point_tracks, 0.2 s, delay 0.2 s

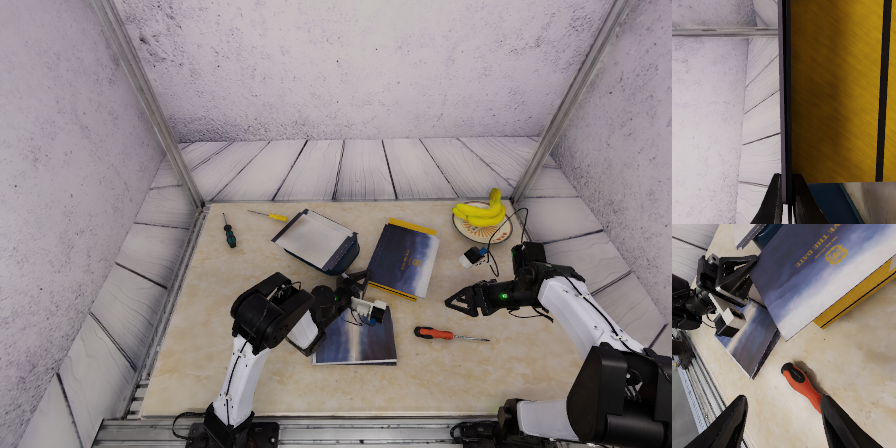R 292 185 811, -70 27 67, 68 -3 73, 55. L 86 142 926, 70 -53 48, 1 68 74, 5. Camera 880, -2 -66 -75
0: (507.6, 294.2, 0.731)
1: (449.5, 303.7, 0.783)
2: (462.6, 297.5, 0.838)
10: (337.0, 303.0, 0.869)
11: (366.9, 277.6, 0.936)
12: (367.4, 272.6, 0.917)

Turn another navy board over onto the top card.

0: (507.6, 294.2, 0.731)
1: (449.4, 303.7, 0.783)
2: (462.7, 297.5, 0.839)
10: (342.7, 305.7, 0.863)
11: (373.7, 286.2, 0.942)
12: (375.9, 273.0, 0.895)
